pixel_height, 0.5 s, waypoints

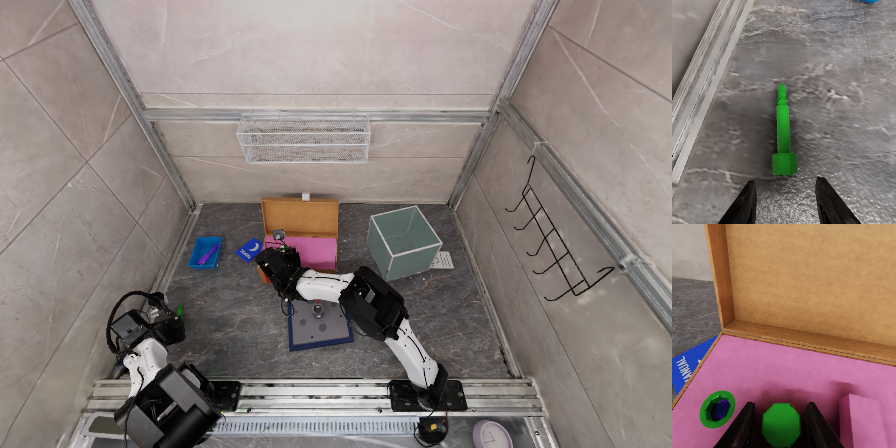R -169 782 543, -15 41 90, 99 -1 17, 36. L -487 854 310, -19 79 58, 95 0 31, 40. Camera 905, 1 76 65, 100 -1 0

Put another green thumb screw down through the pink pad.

R284249127500500500501 L174326051500500500500
